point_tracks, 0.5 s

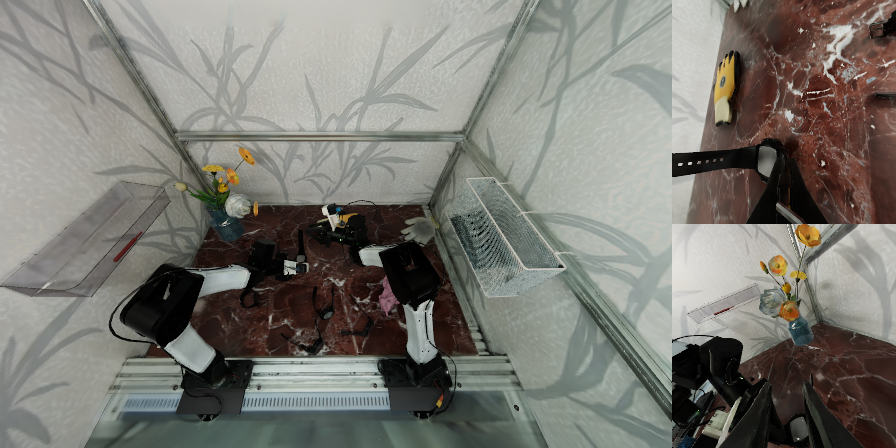R -95 20 774, -97 -20 15, 22 -42 88, 31. L -153 167 836, 62 8 78, 0 99 -10, 4. Camera 800, 0 -64 -77
0: (341.8, 235.9, 0.756)
1: (308.5, 232.5, 0.751)
2: (313.0, 226.5, 0.797)
10: (273.0, 267.6, 0.742)
11: (298.3, 268.0, 0.835)
12: (298.4, 262.0, 0.837)

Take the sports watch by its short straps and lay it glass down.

10: (274.6, 268.8, 0.754)
11: (299.4, 268.1, 0.847)
12: (299.4, 263.2, 0.849)
